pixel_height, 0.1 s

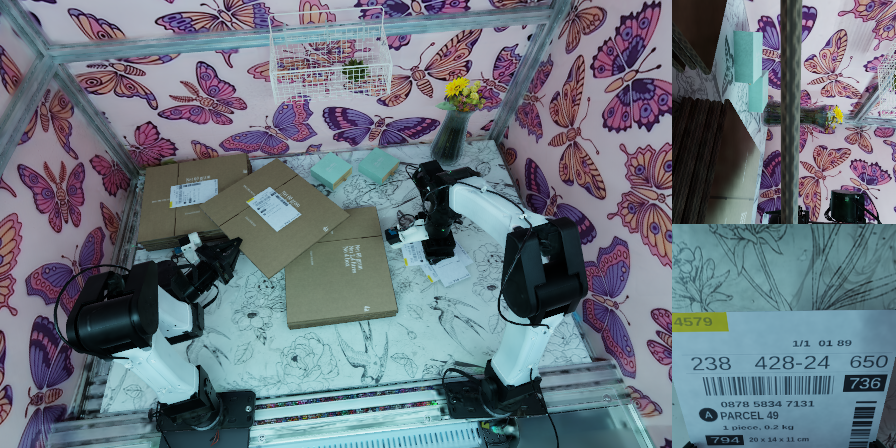R 210 796 425, 0 100 -3, -10 3 99, 76. L -254 754 423, 58 8 81, 1 -100 9, 6. Camera 876, -2 85 53, 100 3 0

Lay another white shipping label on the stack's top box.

R416245100502534500497 L222234132503466502494
